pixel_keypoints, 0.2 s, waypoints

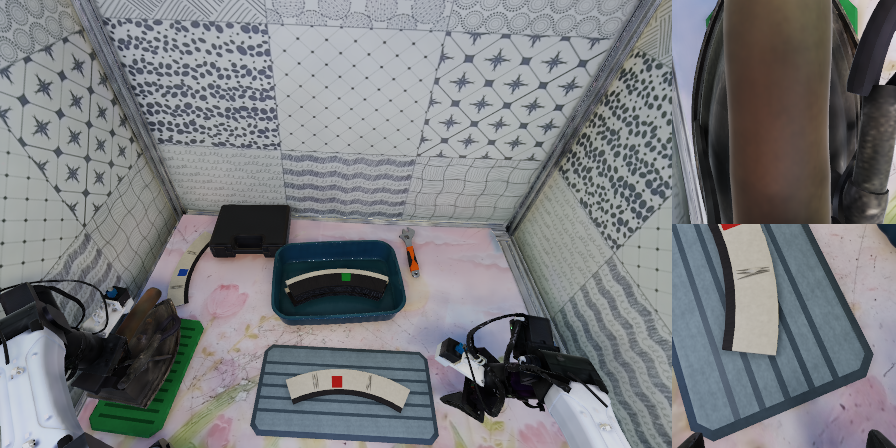R 235 321 668, -58 36 73, 41 -65 64, 78. L -437 258 646, -2 43 90, 98 17 -6, 33. Camera 820, 2 -69 -72

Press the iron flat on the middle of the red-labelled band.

R670733500 L257679500304698492296693494
